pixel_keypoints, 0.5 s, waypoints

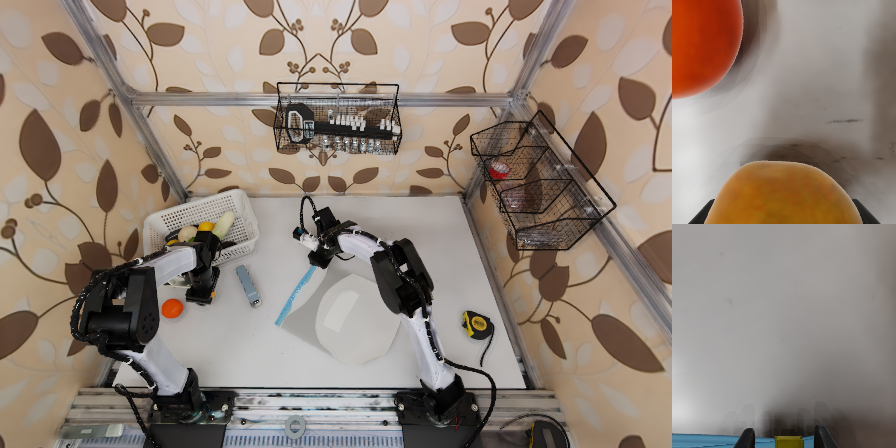R -71 117 1010, -43 39 82, 45 -69 56, 30. L -402 214 923, -26 58 77, 3 -80 61, 60. Camera 882, -1 -63 -78

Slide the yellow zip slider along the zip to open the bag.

R494534500475562497484541503 L366581500374588504364631492
